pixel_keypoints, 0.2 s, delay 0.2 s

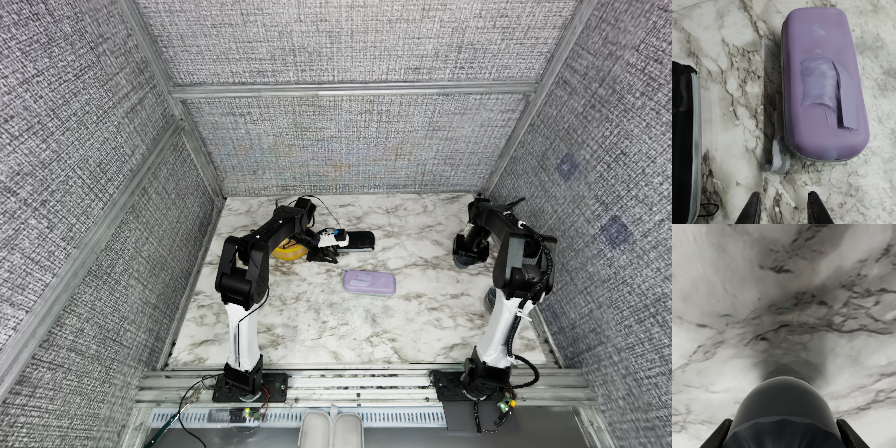R 448 125 981, 2 64 77, 94 24 -23, 57. L -4 111 930, 70 54 48, -13 75 -65, 26. Camera 885, -2 -64 -77

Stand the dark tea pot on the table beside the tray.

R639523504616549503636557506 L472522500498560496500539503
